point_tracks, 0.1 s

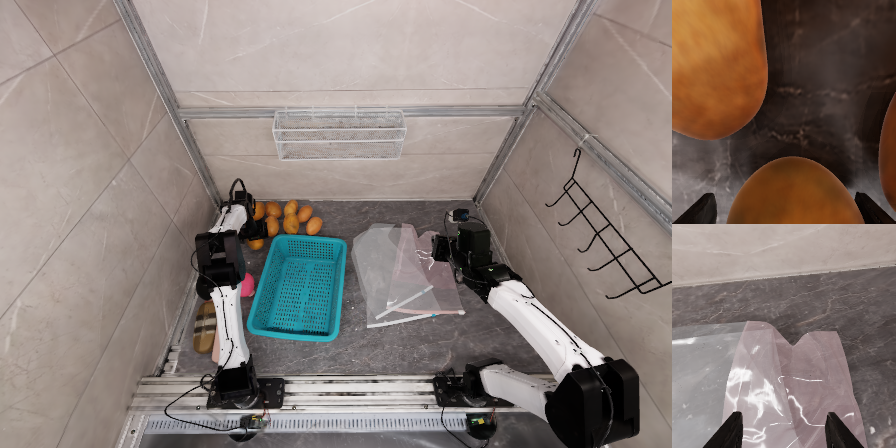R 317 48 816, -3 -30 95, 100 8 5, 47. L -323 60 1073, -6 45 89, 97 -18 16, 77. Camera 879, -1 -65 -76
0: (460.3, 256.6, 0.702)
1: (430.9, 239.2, 0.814)
2: (452.6, 240.9, 0.818)
10: (247.1, 225.6, 0.966)
11: (266.5, 236.9, 1.081)
12: (241.5, 241.6, 1.066)

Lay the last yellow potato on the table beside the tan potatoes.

0: (452.7, 254.0, 0.687)
1: (420.7, 243.9, 0.802)
2: (441.7, 246.5, 0.810)
10: (245.6, 219.8, 0.950)
11: (266.2, 229.2, 1.068)
12: (240.9, 234.4, 1.055)
